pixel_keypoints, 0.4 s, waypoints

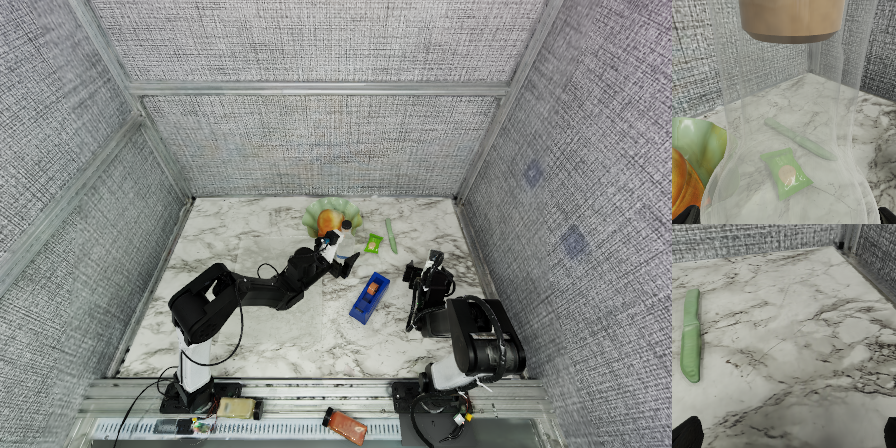R 298 141 933, 24 -48 84, 97 19 -17, 94. L 30 73 891, 70 -46 55, 71 54 -45, 87. Camera 885, 0 -64 -77

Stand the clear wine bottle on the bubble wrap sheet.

L482567503520548508499523500
